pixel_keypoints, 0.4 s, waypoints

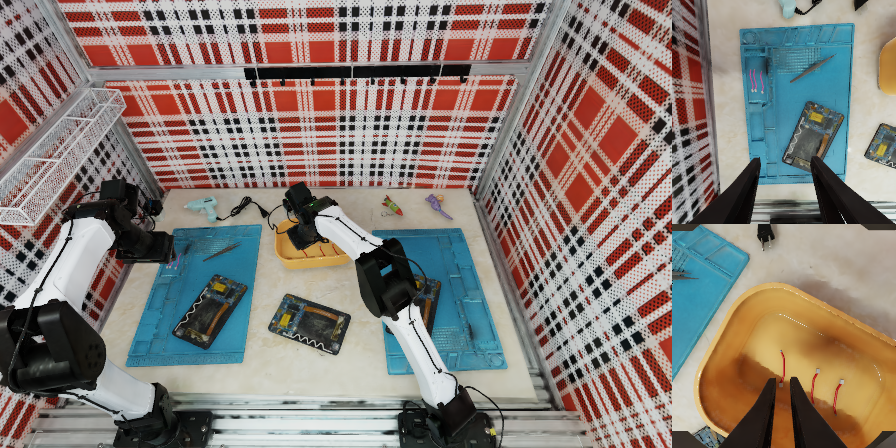R -98 49 1014, -24 32 92, 82 -44 37, 14. L -430 80 835, 1 38 92, 100 0 -1, 52. Camera 873, -2 -65 -76

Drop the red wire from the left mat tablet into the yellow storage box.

R476492464463517468476507471 L299523501341549500310549500
